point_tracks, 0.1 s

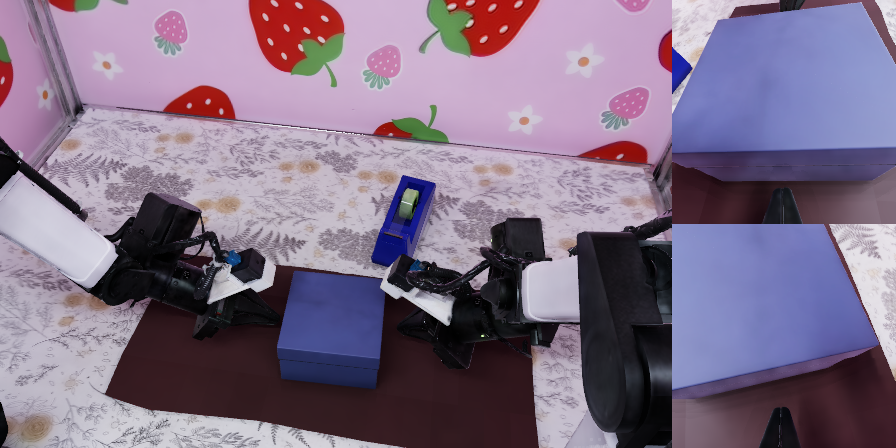R 94 137 801, -68 24 70, 35 -73 59, 0. L -90 126 825, 86 38 34, -10 78 -62, 0. Camera 714, 1 -72 -70
0: (485.2, 316.4, 0.718)
1: (405.4, 334.7, 0.796)
2: (409.7, 322.0, 0.807)
10: (185.3, 286.7, 0.785)
11: (268.0, 323.7, 0.819)
12: (270.5, 310.7, 0.832)

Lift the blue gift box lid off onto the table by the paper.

0: (501.3, 320.5, 0.734)
1: (414.3, 344.3, 0.793)
2: (416.5, 331.8, 0.806)
10: (178.7, 275.1, 0.792)
11: (258.5, 319.8, 0.817)
12: (262.0, 307.9, 0.831)
